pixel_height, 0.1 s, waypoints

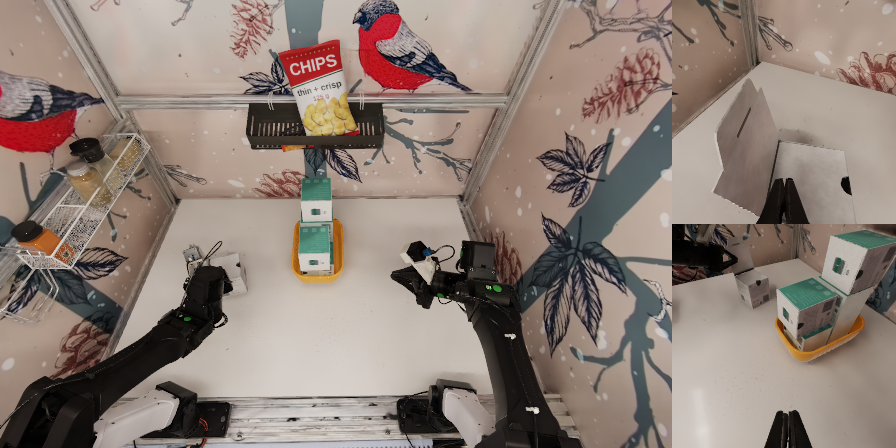R 145 629 370, -79 43 44, 49 0 87, 0. L -342 715 440, -35 38 86, 92 -5 40, 0. Camera 874, 0 76 64, 100 0 0

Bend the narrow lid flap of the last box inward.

R397276245499500500500 L197252235510542490500
